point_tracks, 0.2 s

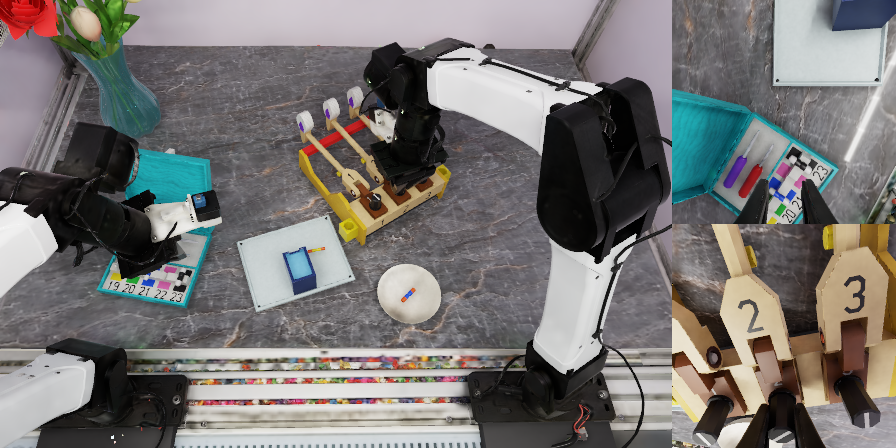R 109 -66 765, -2 51 86, 92 -32 21, 16. L -237 33 673, 25 24 94, 33 89 -32, 22. Camera 709, 1 -51 -86
0: (413.3, 136.1, 0.662)
1: (391.7, 187.8, 0.761)
2: (410.8, 181.4, 0.769)
10: (117.7, 227.3, 0.561)
11: (177.9, 259.6, 0.666)
12: (171.5, 233.7, 0.680)

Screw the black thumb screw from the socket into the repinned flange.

0: (412.9, 135.8, 0.661)
1: (391.1, 182.5, 0.765)
2: (410.5, 186.2, 0.763)
10: (117.6, 227.2, 0.561)
11: (177.9, 259.7, 0.666)
12: (171.5, 233.6, 0.680)
